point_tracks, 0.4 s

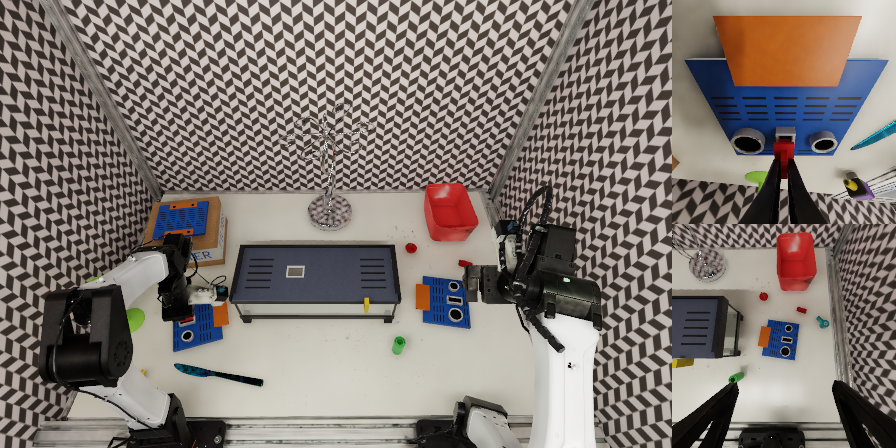R 309 112 706, 0 6 100, 100 -1 0, 96. L -389 231 897, -17 66 73, 29 75 -60, 5. Camera 889, -1 -63 -78
0: (522.5, 287.1, 0.586)
1: (461.8, 280.6, 0.706)
2: (519.8, 279.9, 0.706)
10: (174.9, 290.5, 0.809)
11: (182.6, 319.5, 0.890)
12: (182.4, 310.6, 0.905)

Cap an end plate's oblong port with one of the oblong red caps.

0: (522.5, 287.1, 0.586)
1: (461.7, 280.6, 0.706)
2: (519.7, 280.0, 0.706)
10: (178.5, 291.4, 0.813)
11: (185.7, 319.3, 0.895)
12: (185.4, 312.3, 0.907)
